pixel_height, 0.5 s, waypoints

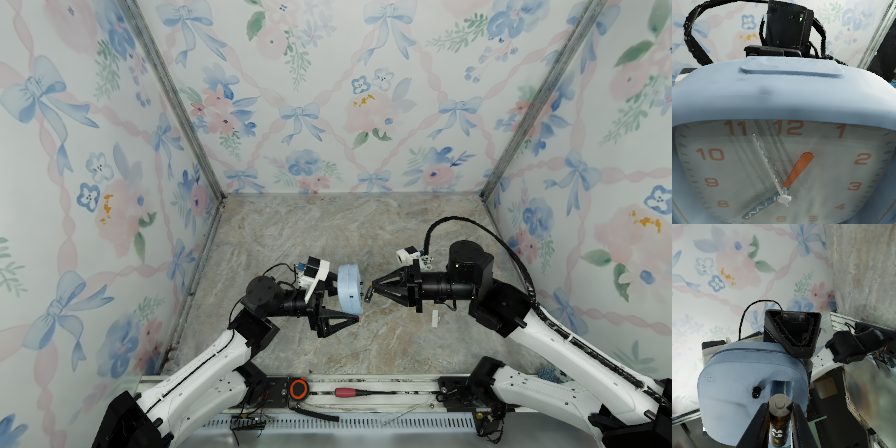R 91 553 276, -97 22 10, 19 94 -27, 13. L 32 568 249, 99 -12 -2, -6 -35 -94, 90. Camera 875, 0 77 63, 100 0 0

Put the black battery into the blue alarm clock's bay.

R377286320497501500487 L352301307500500500459
